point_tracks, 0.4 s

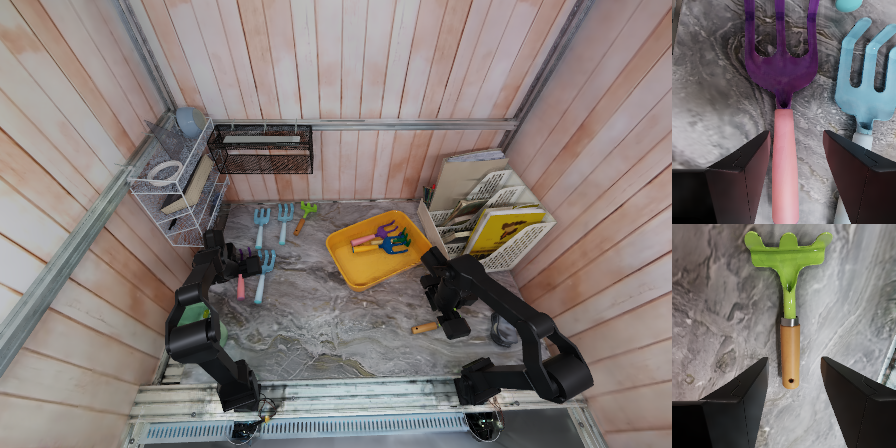R 303 272 814, 6 69 72, 20 70 -69, 36. L -333 172 941, 1 29 96, 98 -21 5, 38. Camera 892, 0 -63 -77
0: (447.3, 294.9, 0.727)
1: (433.5, 306.6, 0.833)
2: (442.0, 324.2, 0.795)
10: (225.6, 269.0, 0.826)
11: (247.8, 272.0, 0.942)
12: (231.1, 275.6, 0.939)

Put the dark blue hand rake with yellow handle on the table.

0: (447.3, 294.9, 0.727)
1: (433.5, 306.4, 0.833)
2: (442.1, 324.2, 0.794)
10: (224.9, 266.7, 0.815)
11: (247.2, 270.0, 0.931)
12: (230.4, 273.6, 0.928)
